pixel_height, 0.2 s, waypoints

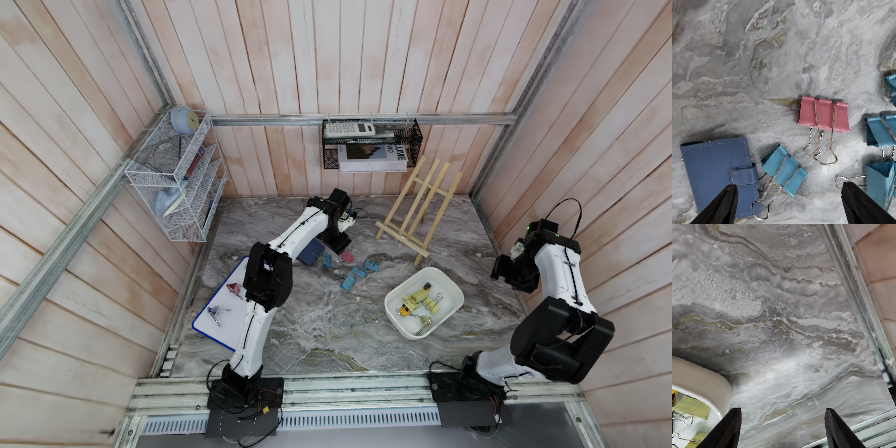R 505 745 383, 7 99 14, 88 0 -48, 60. L -5 794 552, 12 97 19, 73 5 -68, 69. Camera 884, 0 78 63, 100 0 0

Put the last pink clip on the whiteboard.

R504282139500500500501 L342248081496520496501
